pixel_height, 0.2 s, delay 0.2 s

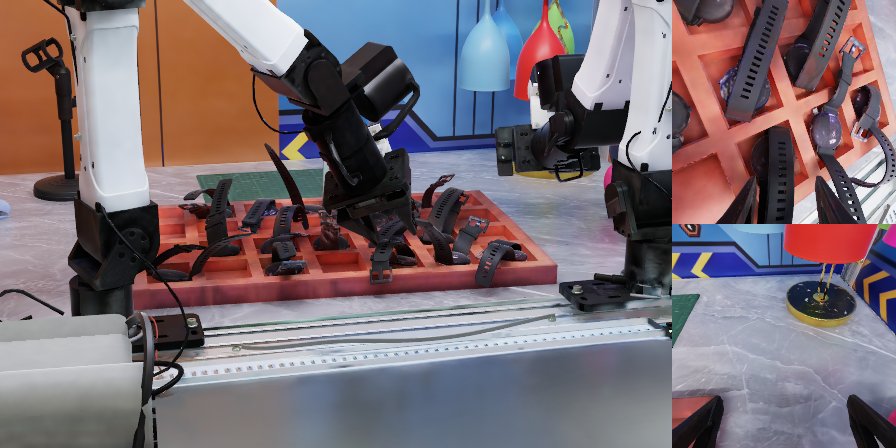R 289 389 1545, -5 40 92, 100 -4 7, 96. L 68 406 1254, 41 84 37, 91 -35 -21, 46. Camera 471, 0 30 95, 100 0 0

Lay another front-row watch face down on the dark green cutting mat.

R537157082 L393239053500500500500
